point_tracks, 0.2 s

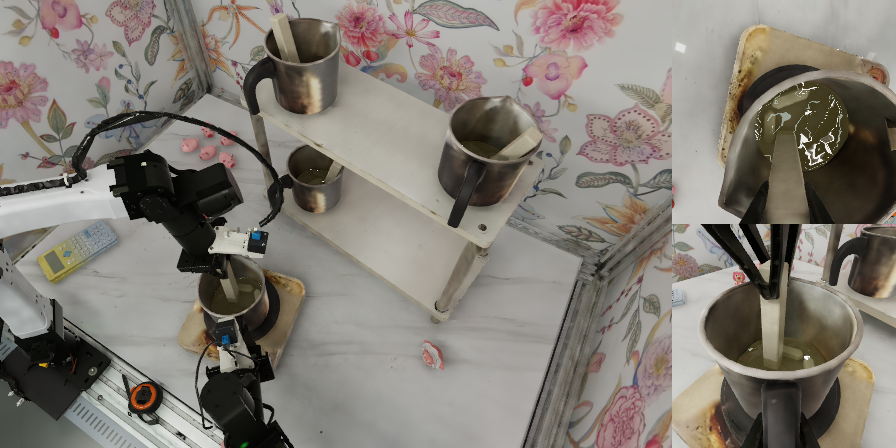R -171 193 775, -23 -60 76, 97 -21 12, 18. L -206 82 798, 22 60 77, -7 80 -60, 23. Camera 880, 0 -55 -84
0: (244.0, 393.3, 0.683)
1: (229.0, 335.0, 0.772)
2: (250.2, 330.0, 0.777)
10: (192.5, 230.1, 0.706)
11: (221.1, 278.8, 0.785)
12: (226.3, 258.6, 0.811)

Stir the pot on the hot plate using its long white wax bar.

0: (244.0, 393.3, 0.683)
1: (233.9, 333.9, 0.774)
2: (245.2, 331.2, 0.776)
10: (185.2, 232.5, 0.696)
11: (218.2, 273.5, 0.786)
12: (219.8, 263.9, 0.797)
